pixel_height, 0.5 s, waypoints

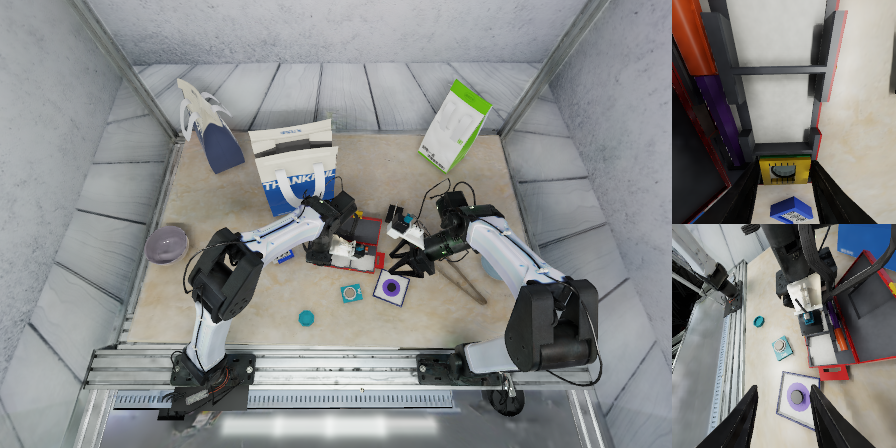R 143 722 235, -78 60 -15, 18 45 87, 52. L -42 830 294, -3 100 -3, -16 -3 -99, 50. Camera 850, 0 90 43, 100 0 0

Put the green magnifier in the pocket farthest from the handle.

R394263128500500500501 L321250057501500500499
